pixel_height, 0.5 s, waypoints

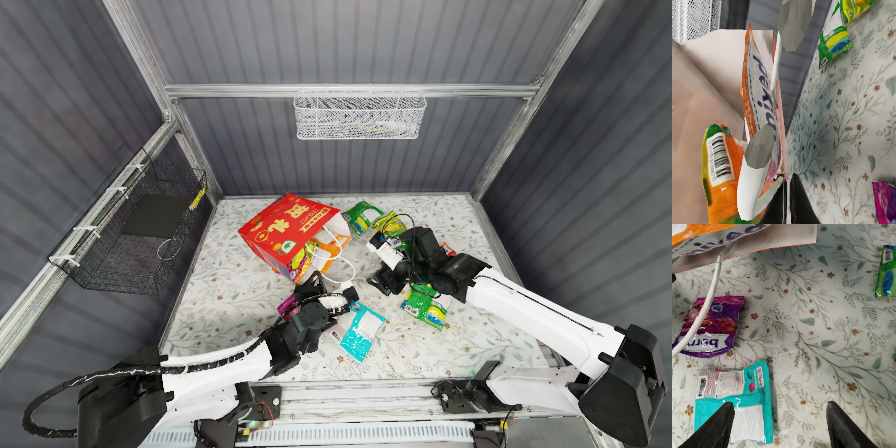R 113 619 330, -55 74 38, 65 10 75, 64. L -55 617 319, 7 18 98, 27 94 -19, 2. Camera 797, 0 78 63, 100 0 0

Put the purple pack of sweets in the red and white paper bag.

R381266146511505500499 L318271214479502489498
